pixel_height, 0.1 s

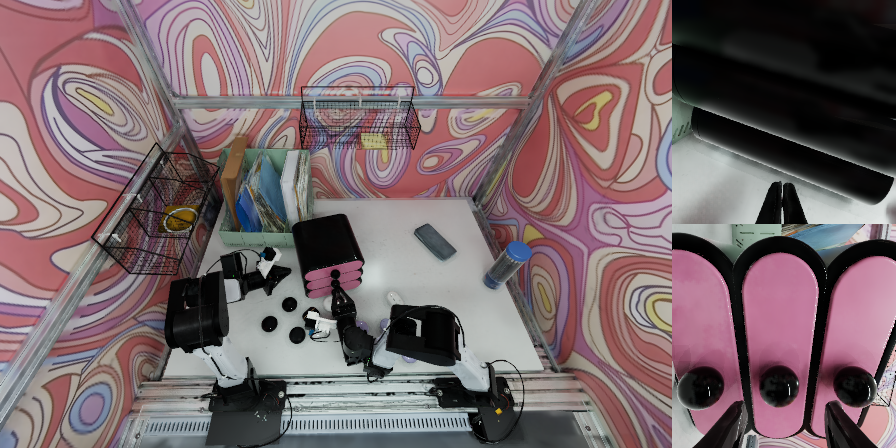R 2 783 380, -24 -2 97, 0 -100 -2, 48. L -166 803 469, 80 34 50, 56 -13 -82, 0. Camera 881, 0 77 64, 100 0 0

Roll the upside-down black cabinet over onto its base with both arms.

R337290093499498497499
